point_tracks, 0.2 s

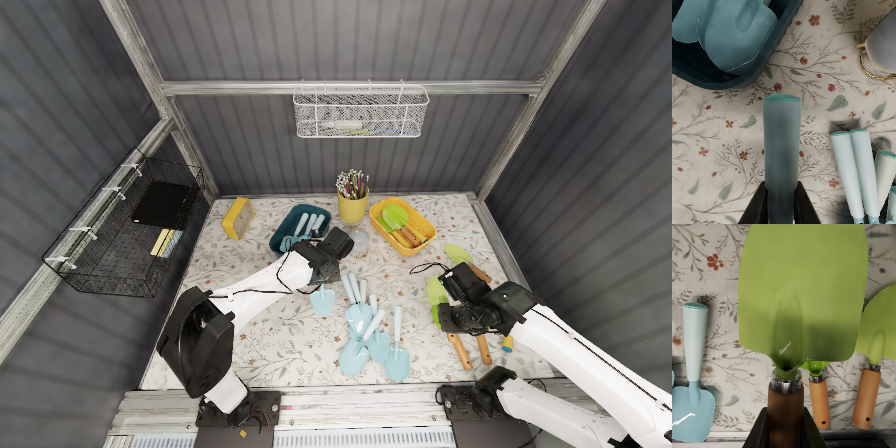R 298 255 673, 2 44 90, 100 -2 -2, 22. L -45 147 764, -5 25 97, 99 -10 7, 20. Camera 799, -1 -63 -78
0: (469.4, 315.3, 0.565)
1: (441.0, 320.7, 0.673)
2: (457.2, 320.5, 0.673)
10: (320.3, 270.1, 0.648)
11: (327.4, 272.4, 0.766)
12: (314.3, 273.9, 0.763)

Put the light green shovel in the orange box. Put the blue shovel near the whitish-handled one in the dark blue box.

0: (461.3, 294.9, 0.588)
1: (437.3, 303.3, 0.695)
2: (444.4, 302.4, 0.697)
10: (314.9, 258.6, 0.663)
11: (320.9, 263.4, 0.779)
12: (314.4, 263.5, 0.779)
